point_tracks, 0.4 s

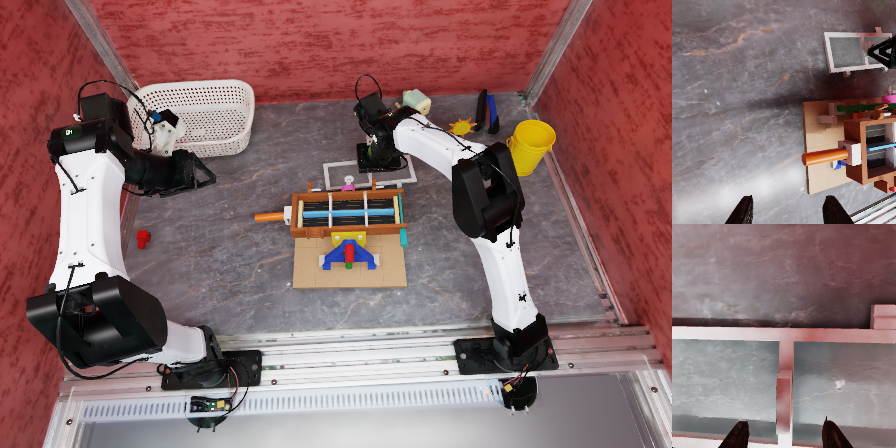R 92 -146 980, -9 19 98, 99 -7 11, 39. L -260 -83 730, 44 5 90, 89 -15 -42, 40. Camera 831, -2 -49 -87
0: (381.3, 150.0, 0.863)
1: (360.4, 168.3, 0.977)
2: (382.8, 167.1, 0.983)
10: (146.3, 169.6, 0.622)
11: (213.1, 177.8, 0.717)
12: (190.2, 184.1, 0.743)

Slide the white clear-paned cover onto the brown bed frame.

0: (379.5, 151.8, 0.880)
1: (358.7, 169.0, 0.994)
2: (381.0, 167.8, 1.001)
10: (146.3, 169.6, 0.622)
11: (213.2, 177.8, 0.717)
12: (190.2, 184.1, 0.743)
